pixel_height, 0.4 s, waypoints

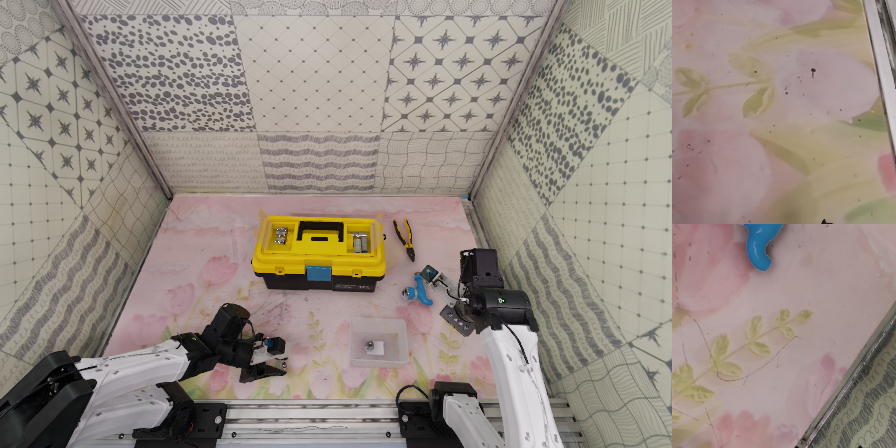R 291 677 327, 20 89 42, 67 -44 60, 54. L -134 836 249, 77 63 -3, -1 -3 -100, 34. Camera 873, 0 76 65, 100 0 0

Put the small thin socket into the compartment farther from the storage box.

R462308196500500500499 L282363034503498501501
